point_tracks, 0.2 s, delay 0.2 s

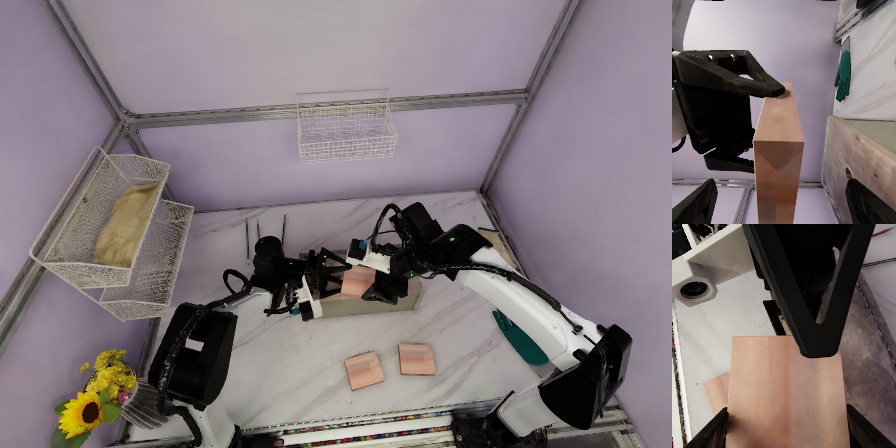R 74 129 709, -60 43 68, 17 -76 62, 72. L 22 123 734, 99 10 -10, 1 65 76, 81. Camera 882, -2 -63 -78
0: (409.2, 263.3, 0.627)
1: (366.7, 300.3, 0.680)
2: (370.9, 264.2, 0.738)
10: (295.3, 270.8, 0.746)
11: (345.3, 287.6, 0.773)
12: (346.0, 264.7, 0.696)

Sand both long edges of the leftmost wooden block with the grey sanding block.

0: (410.7, 263.1, 0.622)
1: (368.4, 291.7, 0.687)
2: (370.5, 271.5, 0.719)
10: (298.4, 272.4, 0.733)
11: (348.8, 290.8, 0.757)
12: (350.0, 268.4, 0.681)
